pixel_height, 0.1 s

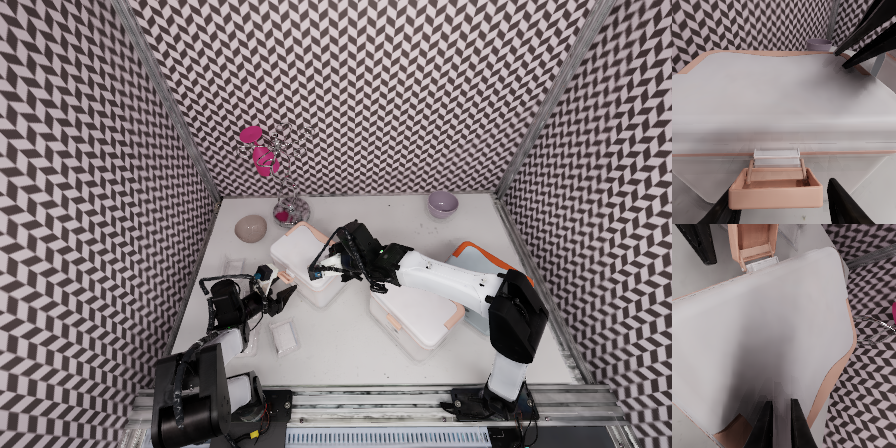R -40 706 443, -58 67 47, -23 -68 69, 10. L -171 760 401, 67 25 70, 73 -2 -69, 59. Camera 878, -3 78 63, 100 3 0

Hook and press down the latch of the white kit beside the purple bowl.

R332263157495500495501 L285281118501497501501
